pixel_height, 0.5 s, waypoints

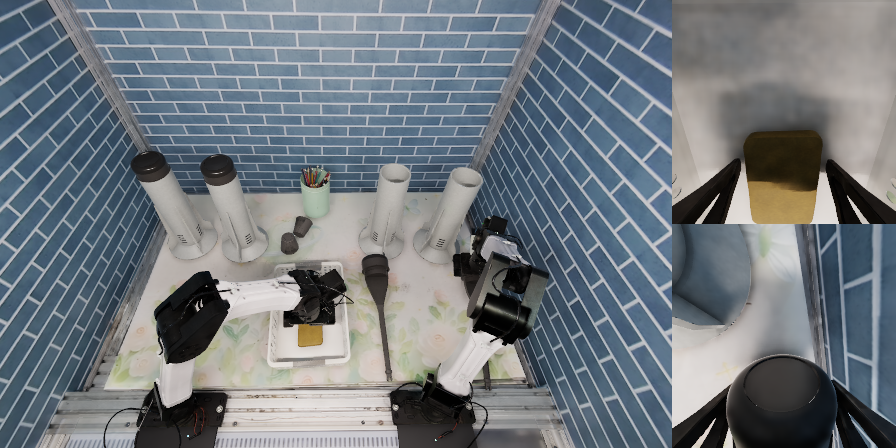R 450 832 494, 25 94 22, 96 -22 -16, 91. L -65 863 354, -1 99 16, 100 0 6, 91. Camera 881, 1 77 64, 100 -1 0

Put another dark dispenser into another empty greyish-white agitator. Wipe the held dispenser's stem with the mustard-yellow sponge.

R476272049500500500460 L311319018499500499459
